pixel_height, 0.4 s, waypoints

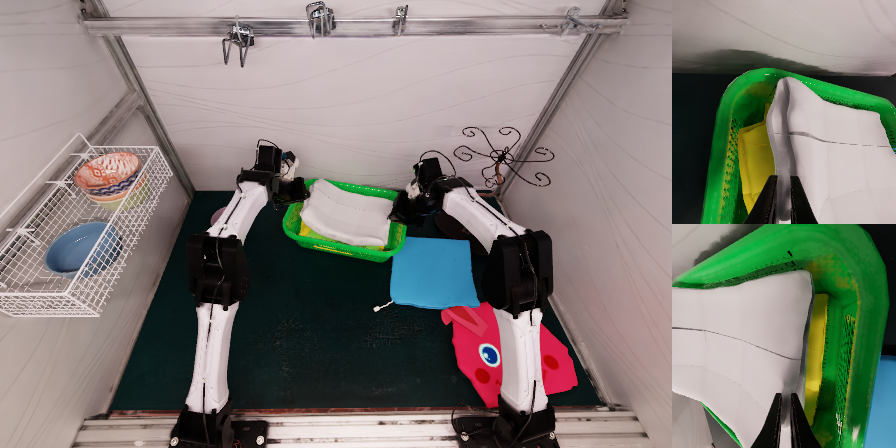R 170 676 594, -47 81 35, 80 56 -22, 9. L -95 649 664, 49 69 53, 87 -44 -23, 9. Camera 793, 0 77 64, 100 0 0

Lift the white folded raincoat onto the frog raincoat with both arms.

R391219112499498502491 L305202115493500501491
